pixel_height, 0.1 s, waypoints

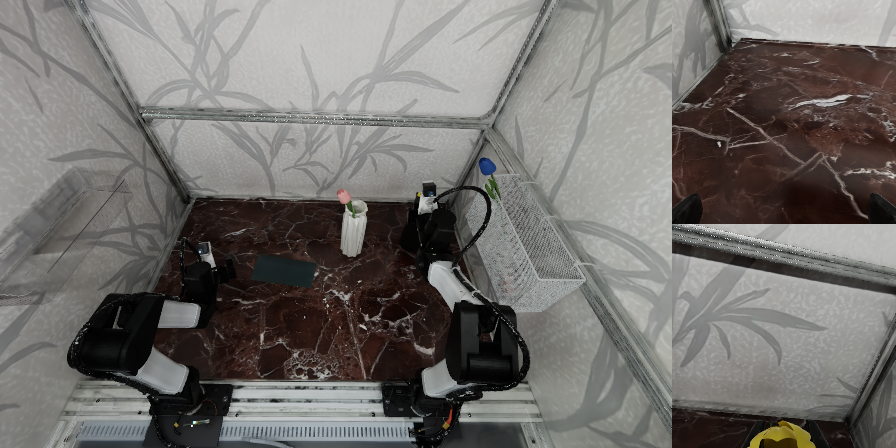R 278 576 582, 6 0 100, 98 -19 -6, 22. L -387 788 472, -24 37 90, 97 5 24, 93. Camera 865, 2 78 63, 100 -3 0

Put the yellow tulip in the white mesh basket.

R427186335500499500495 L214260078
